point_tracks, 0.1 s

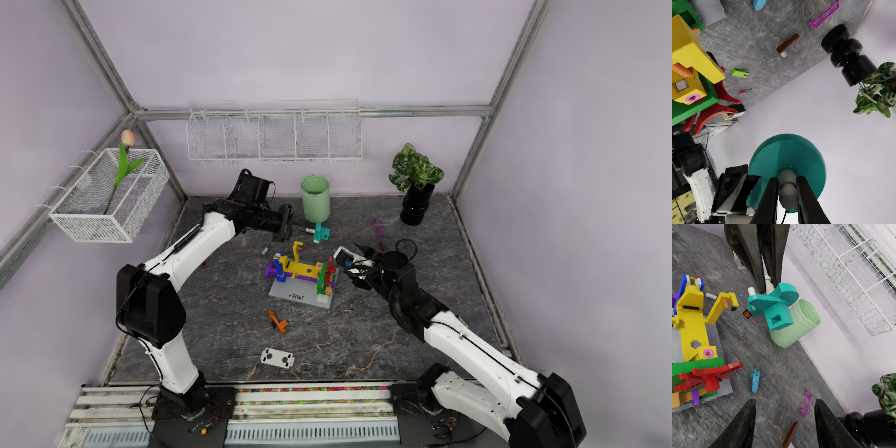R 48 78 761, -51 -44 74, 53 -83 -13, 45. L -77 17 804, 86 24 46, 19 -97 14, 11. Camera 878, 0 -63 -77
0: (382.2, 279.8, 0.672)
1: (347.3, 263.3, 0.765)
2: (360.6, 243.2, 0.757)
10: (267.2, 219.8, 0.749)
11: (309.7, 224.8, 0.806)
12: (307.4, 235.7, 0.802)

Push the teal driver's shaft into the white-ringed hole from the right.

0: (375.4, 278.1, 0.676)
1: (342.6, 258.8, 0.769)
2: (354.6, 238.8, 0.751)
10: (258.1, 220.4, 0.725)
11: (303.3, 226.1, 0.774)
12: (301.9, 233.4, 0.772)
